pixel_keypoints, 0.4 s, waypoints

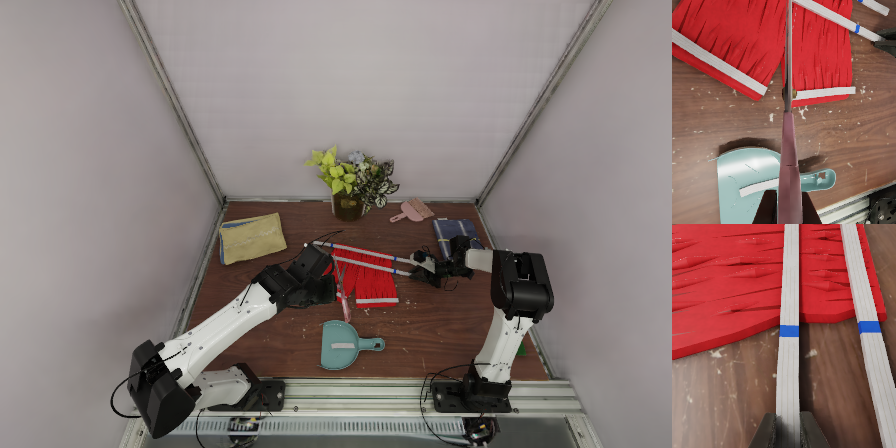R 279 183 981, -76 26 60, 23 -75 62, 12. L -16 191 752, 41 30 86, 91 -23 -35, 9. Camera 895, 0 -63 -78

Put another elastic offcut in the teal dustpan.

R609559483577576493577568486 L495602521516604522510605518
